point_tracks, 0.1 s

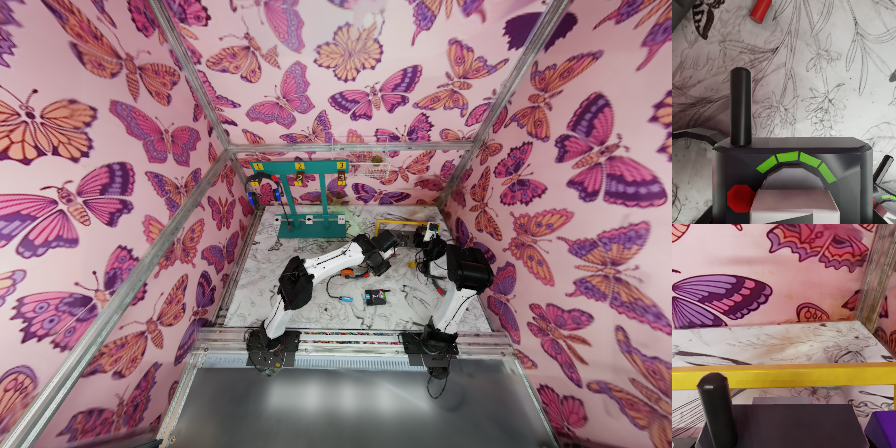R 448 37 960, 15 -67 73, 99 9 -12, 64. L 182 175 813, 35 40 85, 56 64 -53, 64. Camera 872, -2 -63 -78
0: (428.7, 249.1, 0.872)
1: (415.3, 230.4, 0.965)
2: (432.4, 232.0, 0.955)
10: (373.0, 257.5, 0.711)
11: (384.7, 271.9, 0.791)
12: (371.6, 257.2, 0.835)

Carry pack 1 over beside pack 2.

0: (426.4, 252.7, 0.879)
1: (414.6, 235.3, 0.978)
2: (428.5, 237.0, 0.970)
10: (381.1, 258.7, 0.721)
11: (391.7, 271.5, 0.802)
12: (381.1, 259.1, 0.840)
